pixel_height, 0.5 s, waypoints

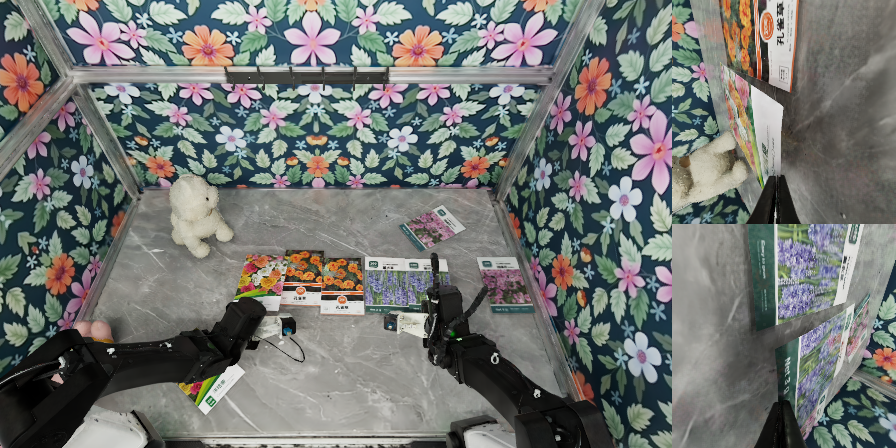R 223 827 410, 5 73 68, 1 -69 73, 3. L -197 830 417, 4 63 77, -2 77 -63, 3. Camera 885, 0 77 63, 100 0 0

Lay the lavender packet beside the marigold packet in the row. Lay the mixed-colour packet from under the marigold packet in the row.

R429309039504494503497 L252316031502495502497
